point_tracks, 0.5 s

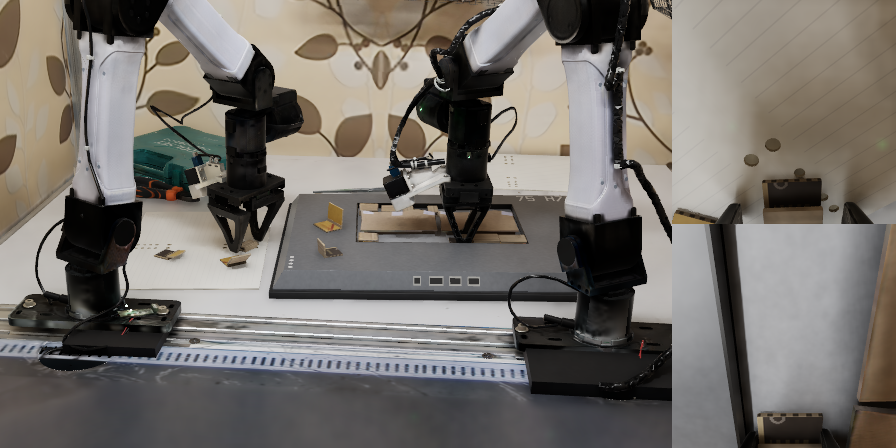R 181 15 1313, -1 93 36, 3 -36 93, 26. L -132 20 1355, -3 91 41, 62 -30 73, 48. Camera 534, 0 -93 -37
0: (467.4, 154.4, 1.269)
1: (464.0, 240.8, 1.291)
2: (460.8, 229.0, 1.334)
10: (246.4, 161.5, 1.306)
11: (262.3, 230.8, 1.379)
12: (230.8, 245.2, 1.330)

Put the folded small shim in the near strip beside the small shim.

0: (467.4, 154.4, 1.269)
1: (463.9, 240.5, 1.292)
2: (460.8, 229.2, 1.333)
10: (245.8, 164.9, 1.308)
11: (258.7, 234.0, 1.383)
12: (227.0, 247.6, 1.332)
